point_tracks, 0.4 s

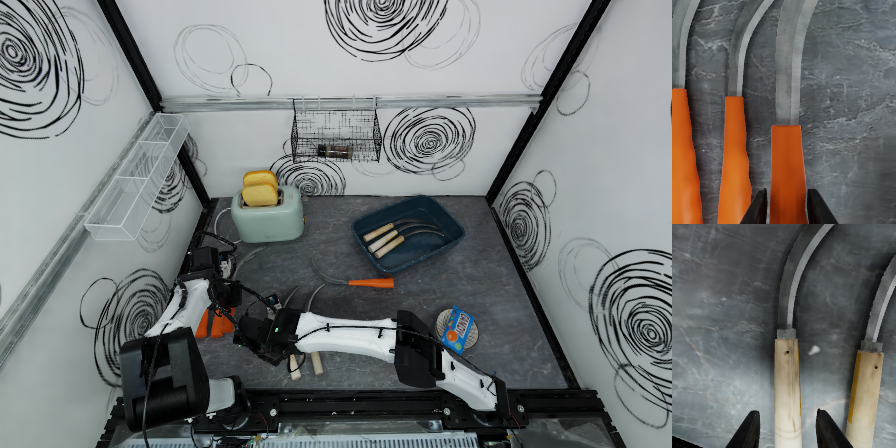R -135 312 794, -13 36 92, 93 -28 24, 35. L -309 218 876, -4 36 93, 99 -11 9, 23. Camera 883, 0 -65 -76
0: (283.8, 342.1, 0.683)
1: (275.0, 345.8, 0.787)
2: (295.0, 338.1, 0.800)
10: (216.6, 293.0, 0.764)
11: (237.6, 297.9, 0.878)
12: (222.4, 299.8, 0.874)

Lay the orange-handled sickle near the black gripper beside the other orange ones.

0: (284.6, 344.8, 0.724)
1: (276.1, 348.6, 0.828)
2: (295.3, 340.7, 0.842)
10: (219.1, 296.1, 0.781)
11: (235.4, 300.7, 0.895)
12: (228.5, 301.6, 0.893)
